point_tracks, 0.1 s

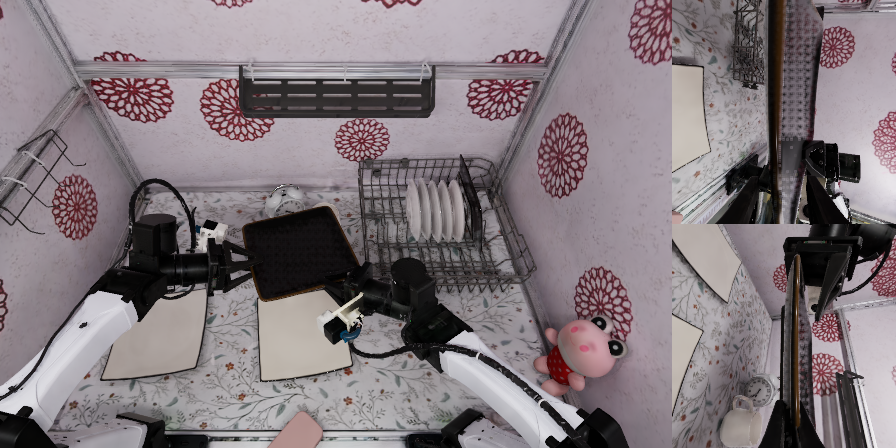R -22 109 721, -89 -20 42, -8 -81 -57, 8. L -161 81 733, 90 -2 43, 29 -70 -65, 35. Camera 896, 0 -63 -78
0: (382.9, 298.1, 0.671)
1: (325.4, 285.4, 0.729)
2: (324.0, 275.0, 0.713)
10: (188.6, 269.1, 0.682)
11: (256.2, 255.9, 0.715)
12: (252.0, 273.7, 0.751)

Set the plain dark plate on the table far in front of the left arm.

0: (383.3, 297.8, 0.671)
1: (325.8, 283.5, 0.727)
2: (324.8, 276.0, 0.716)
10: (192.8, 268.5, 0.693)
11: (258.7, 253.4, 0.730)
12: (254.3, 271.2, 0.765)
